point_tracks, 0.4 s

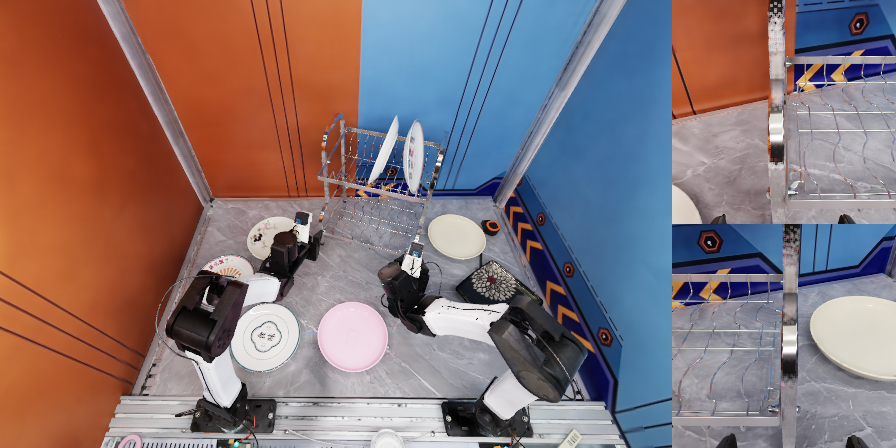R 218 106 875, 35 -51 78, 93 25 -25, 50. L -73 24 943, 35 -53 77, 94 25 -25, 50. Camera 889, -2 -64 -77
0: (404.9, 289.4, 0.781)
1: (400.0, 257.5, 0.883)
2: (424.3, 264.4, 0.866)
10: (294.8, 255.4, 0.851)
11: (322.8, 234.6, 0.935)
12: (302.1, 228.7, 0.952)

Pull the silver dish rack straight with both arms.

0: (404.9, 289.4, 0.781)
1: (400.1, 257.5, 0.883)
2: (424.3, 264.4, 0.866)
10: (295.0, 256.2, 0.852)
11: (323.1, 235.8, 0.937)
12: (302.3, 229.9, 0.955)
